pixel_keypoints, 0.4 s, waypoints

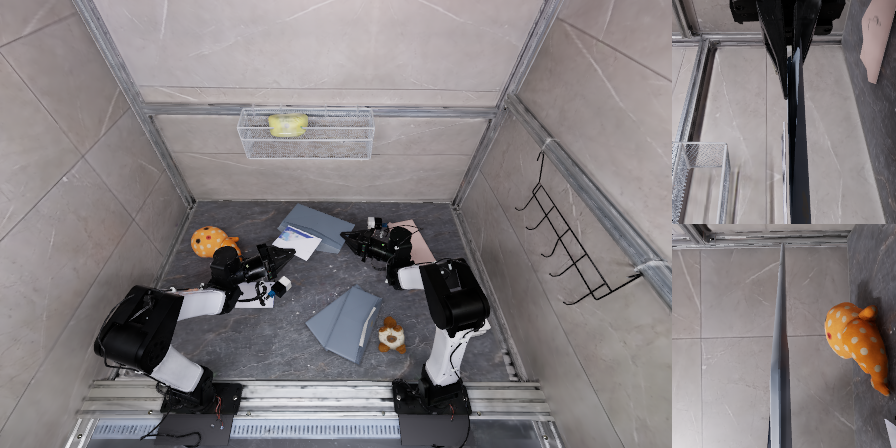R 27 38 899, -89 -34 30, -1 67 74, 5. L -133 85 842, 89 -33 33, -3 67 74, 1. Camera 894, 1 -65 -76

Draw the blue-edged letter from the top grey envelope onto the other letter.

R544539500509515504508519496 L409579476450558478449555486
